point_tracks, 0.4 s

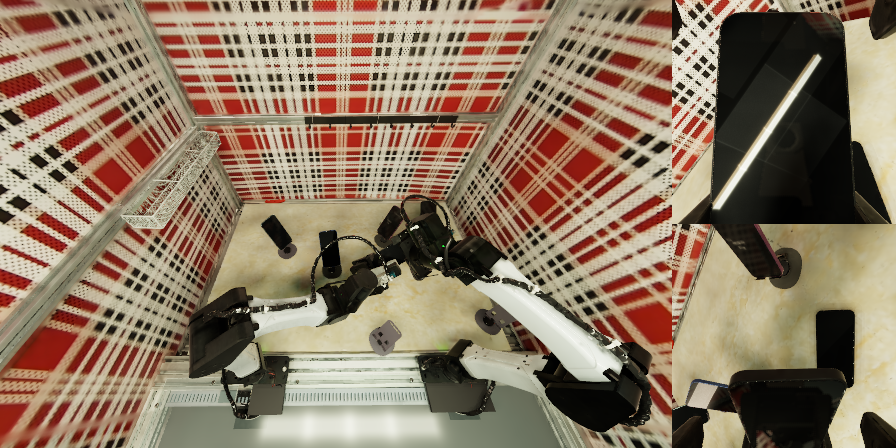R 212 84 628, -10 5 99, 55 83 2, 93. L 137 136 674, 56 -38 74, 54 84 2, 72. Camera 799, 0 -63 -77
0: (425.9, 255.2, 0.509)
1: (394.8, 235.9, 0.627)
2: (414.6, 266.3, 0.629)
10: (360.6, 287.1, 0.585)
11: (384.9, 276.6, 0.675)
12: (370.0, 253.5, 0.673)

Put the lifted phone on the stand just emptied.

0: (424.0, 255.4, 0.518)
1: (393.3, 236.7, 0.636)
2: (413.3, 266.6, 0.638)
10: (360.8, 287.5, 0.586)
11: (381.7, 272.0, 0.675)
12: (373.5, 259.1, 0.674)
